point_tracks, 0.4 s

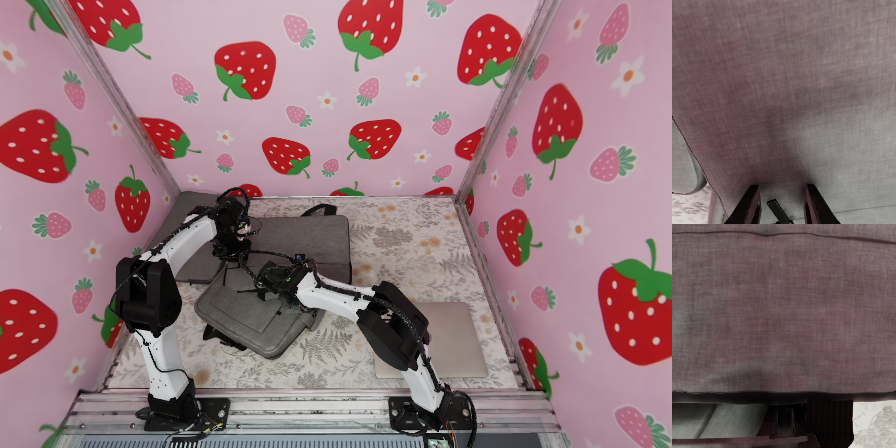R -97 217 875, 2 26 97, 100 -4 -1, 12. L -308 117 939, 4 55 83, 99 11 -12, 29. Camera 879, -2 -63 -78
0: (298.1, 295.4, 0.759)
1: (298.5, 296.3, 0.875)
2: (309.2, 295.9, 0.875)
10: (227.7, 241.6, 0.839)
11: (248.0, 261.1, 0.936)
12: (233.5, 259.2, 0.942)

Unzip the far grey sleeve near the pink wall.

0: (318.3, 294.2, 0.759)
1: (316.0, 295.0, 0.875)
2: (325.1, 294.5, 0.875)
10: (228.5, 243.9, 0.846)
11: (248.1, 264.2, 0.941)
12: (233.7, 262.3, 0.947)
